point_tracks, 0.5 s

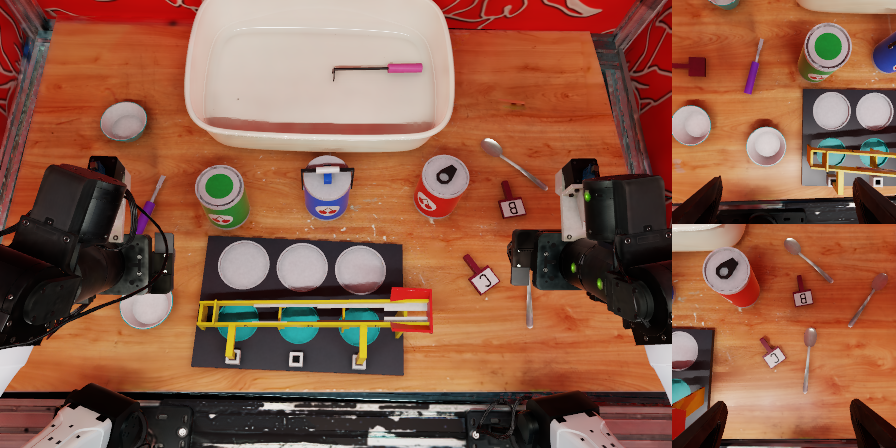R 275 33 696, -3 -11 99, 100 0 3, 88. L -253 39 666, -1 -5 100, 100 2 1, 88. Camera 860, 3 -37 -93
0: (596.5, 267.2, 0.576)
1: (507.6, 249.5, 0.694)
2: (589.9, 249.4, 0.697)
10: (87.4, 268.1, 0.547)
11: (175.1, 256.3, 0.667)
12: (87.9, 254.4, 0.666)

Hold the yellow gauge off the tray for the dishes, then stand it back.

0: (601.6, 274.2, 0.560)
1: (509.6, 261.6, 0.678)
2: (593.8, 262.7, 0.681)
10: (83.8, 268.6, 0.542)
11: (171.6, 256.3, 0.663)
12: (83.2, 254.6, 0.660)
